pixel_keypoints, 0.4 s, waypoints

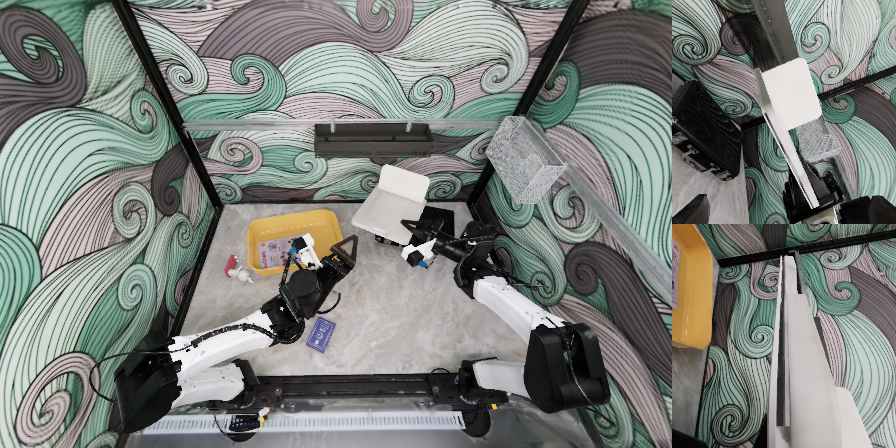R 193 4 769, -81 -44 39, 8 -73 -67, 14. L 28 59 702, 52 -68 51, 29 -42 -86, 91. Camera 891, 0 -65 -76

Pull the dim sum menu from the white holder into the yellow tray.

R613524465570494448572486456 L513578462536499479529537472
